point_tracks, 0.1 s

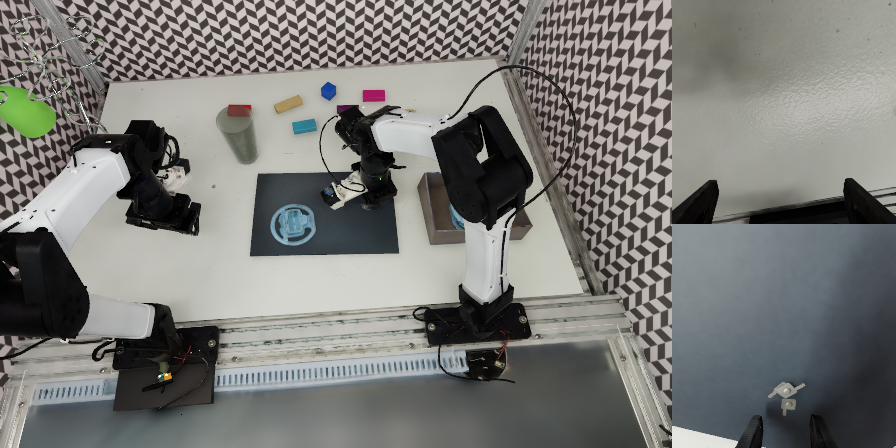R 82 -55 938, 3 47 88, -36 -82 45, 28. L -324 7 830, 2 47 88, 98 16 -11, 83. Camera 836, -2 -46 -89
0: (374.6, 169.0, 0.832)
1: (376.4, 208.3, 0.927)
2: (367.9, 191.5, 0.949)
10: (150.1, 196.1, 0.724)
11: (199.3, 231.8, 0.825)
12: (151.3, 223.6, 0.836)

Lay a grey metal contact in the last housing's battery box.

0: (374.6, 172.4, 0.843)
1: (376.1, 211.4, 0.937)
2: (368.5, 194.5, 0.960)
10: (150.1, 196.1, 0.724)
11: (199.3, 231.8, 0.825)
12: (151.2, 223.7, 0.836)
